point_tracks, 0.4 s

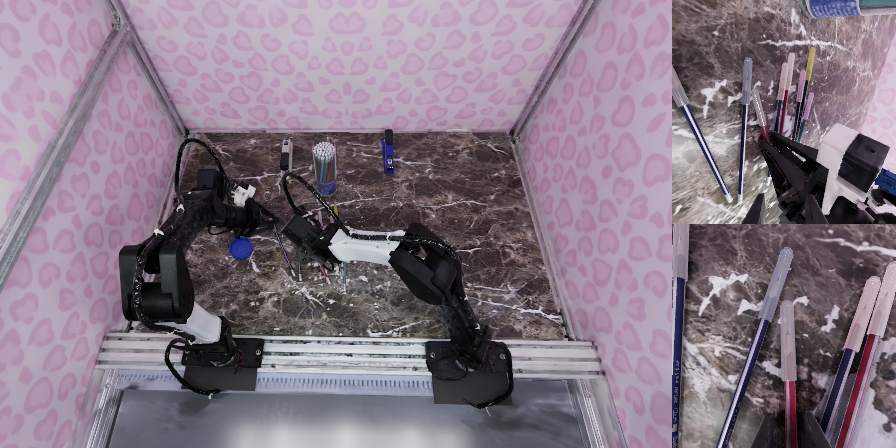R -73 64 1046, -19 3 98, 91 -37 19, 15. L -171 -3 973, 74 14 65, 61 -54 -58, 25. Camera 963, -2 -49 -87
0: (316.5, 247.6, 0.928)
1: (304.9, 248.5, 1.043)
2: (316.3, 243.8, 1.049)
10: (230.2, 216.3, 0.895)
11: (276.4, 218.4, 0.960)
12: (267.9, 227.5, 0.986)

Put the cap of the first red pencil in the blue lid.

0: (316.5, 251.0, 0.938)
1: (306.4, 252.4, 1.053)
2: (317.4, 247.7, 1.059)
10: (230.2, 216.3, 0.895)
11: (276.3, 218.6, 0.961)
12: (268.0, 227.5, 0.986)
